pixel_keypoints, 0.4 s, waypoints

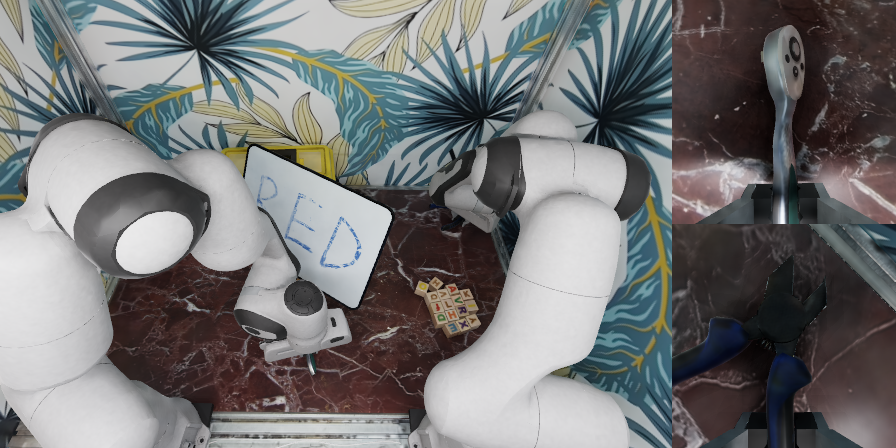R 389 -11 1103, -1 62 78, 70 56 -44, 13. L -66 306 846, -3 62 78, 97 -17 17, 13. Camera 882, 2 -62 -79

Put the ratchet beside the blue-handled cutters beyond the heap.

R633455504618492502624497507 L471661500477687499469690501
